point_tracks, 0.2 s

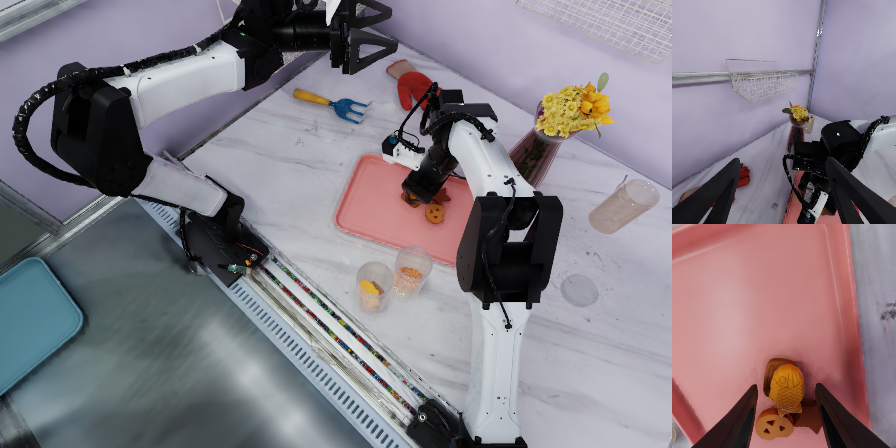R 179 -75 808, -16 37 92, 58 -72 39, 59. L 79 -309 581, 100 -2 1, 2 88 -48, 83. Camera 716, -2 -47 -88
0: (439.9, 161.8, 0.698)
1: (408.2, 202.4, 0.793)
2: (425.7, 178.3, 0.823)
10: (310.1, 31.2, 0.580)
11: (388.6, 50.6, 0.556)
12: (382.9, 10.5, 0.606)

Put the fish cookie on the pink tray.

0: (439.5, 163.7, 0.703)
1: (408.3, 203.9, 0.798)
2: (426.4, 180.4, 0.828)
10: (310.1, 31.2, 0.580)
11: (388.7, 50.9, 0.555)
12: (382.8, 10.1, 0.606)
